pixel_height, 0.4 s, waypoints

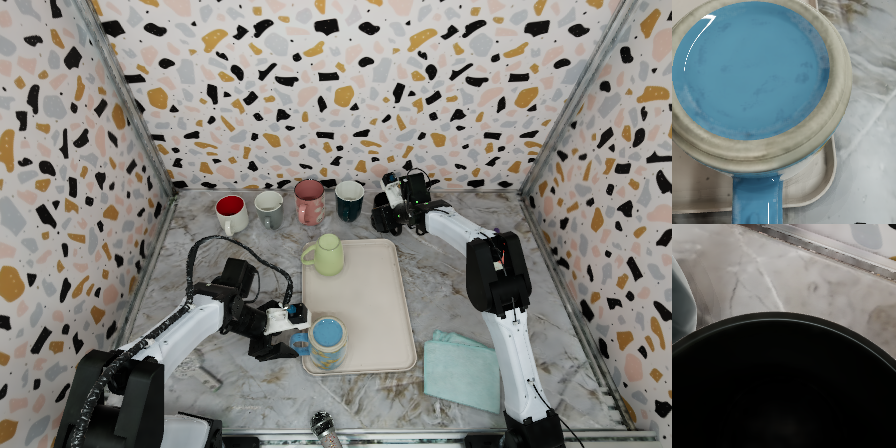R 162 828 733, -29 72 63, 91 1 42, 94. L -82 778 325, 71 71 -1, 1 -2 -100, 62. Camera 882, 1 77 64, 100 -1 0

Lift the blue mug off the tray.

R388212061502500501501 L298339089503498501501
